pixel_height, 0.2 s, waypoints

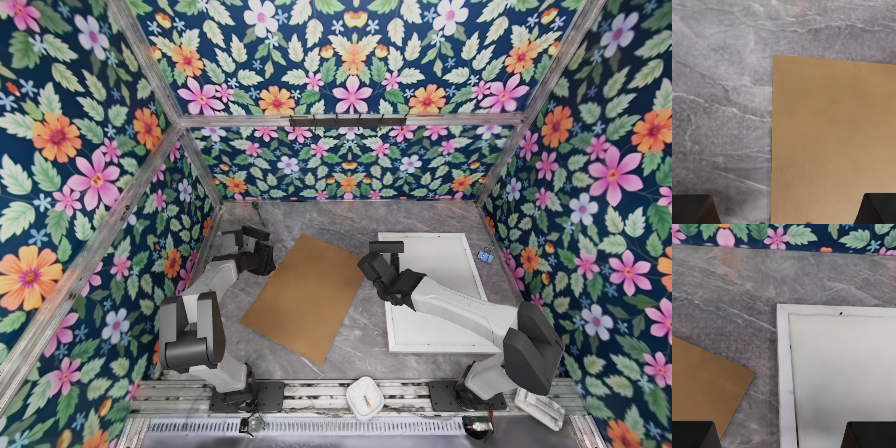R 145 775 417, 11 59 80, 99 -10 -7, 22. L -240 835 479, 40 70 59, 89 -14 -44, 29. Camera 903, -1 78 63, 100 1 0

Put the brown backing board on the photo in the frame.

R353294068480527534478 L270267067500500500501
